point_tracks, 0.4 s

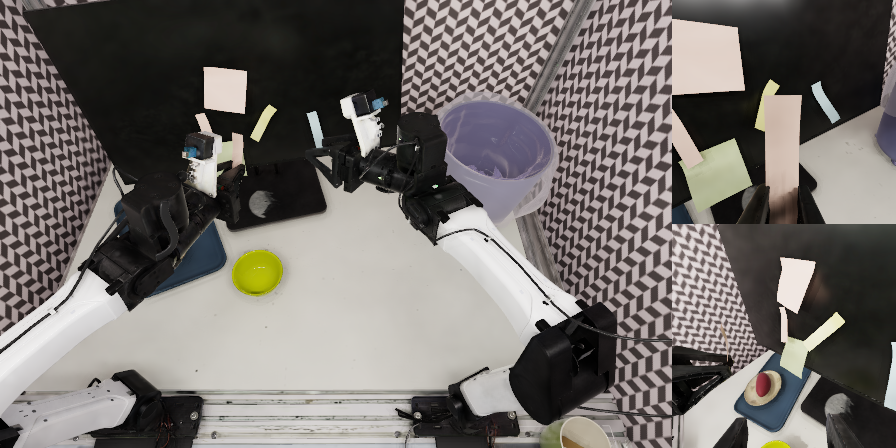R -26 -125 679, -86 -33 39, 51 -48 72, 46. L -175 -94 688, 36 -66 66, 93 31 -19, 17. Camera 861, 1 -55 -84
0: (384.9, 169.7, 0.633)
1: (309.8, 157.0, 0.655)
2: (330.7, 143.6, 0.703)
10: (192.9, 214.6, 0.609)
11: (243.8, 172.4, 0.685)
12: (224.7, 166.3, 0.692)

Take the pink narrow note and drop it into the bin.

0: (358.6, 171.1, 0.643)
1: (281.9, 160.6, 0.644)
2: (298.9, 143.8, 0.693)
10: (193.3, 215.4, 0.611)
11: (242.3, 173.1, 0.688)
12: (226.8, 168.1, 0.694)
